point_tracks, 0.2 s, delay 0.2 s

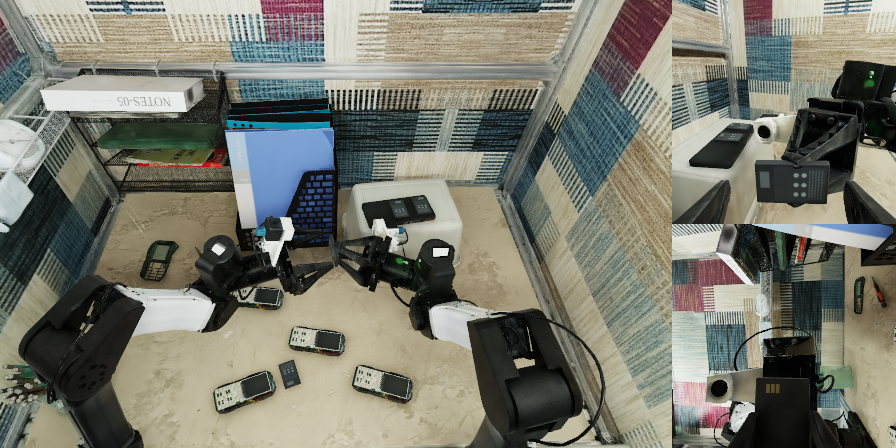R 8 53 789, -94 -30 17, -9 67 73, 34. L -29 50 782, 96 -27 10, 28 73 -63, 75. Camera 879, 1 -64 -77
0: (400.0, 271.3, 0.769)
1: (341.4, 242.3, 0.769)
2: (338.7, 259.9, 0.809)
10: (259.5, 267.9, 0.769)
11: (327.2, 269.8, 0.752)
12: (314.6, 231.6, 0.812)

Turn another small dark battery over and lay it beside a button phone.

0: (400.1, 271.2, 0.769)
1: (341.3, 243.4, 0.772)
2: (339.0, 258.8, 0.807)
10: (267.1, 268.0, 0.773)
11: (334.9, 269.8, 0.756)
12: (321.3, 231.5, 0.816)
